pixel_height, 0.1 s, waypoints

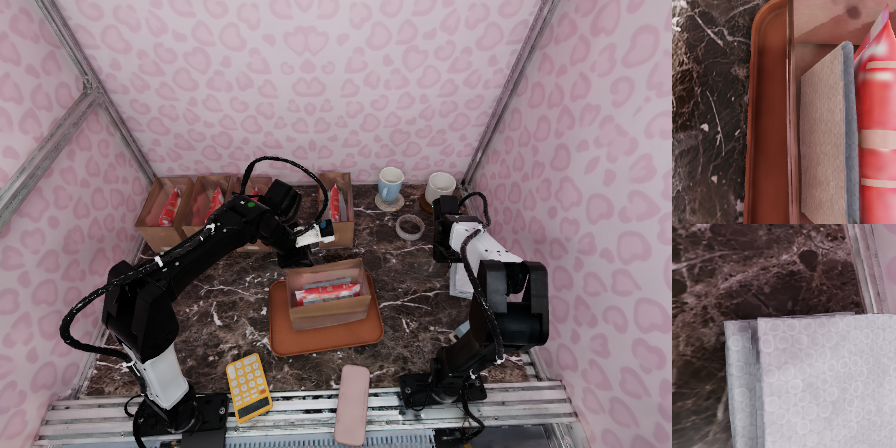R 353 775 485, 47 85 24, 88 -41 -24, 0. L -64 700 429, 49 87 7, 18 -1 -98, 32. Camera 881, 1 79 61, 100 -1 0

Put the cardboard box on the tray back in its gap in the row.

R458256106501500500500 L320261144501498501501
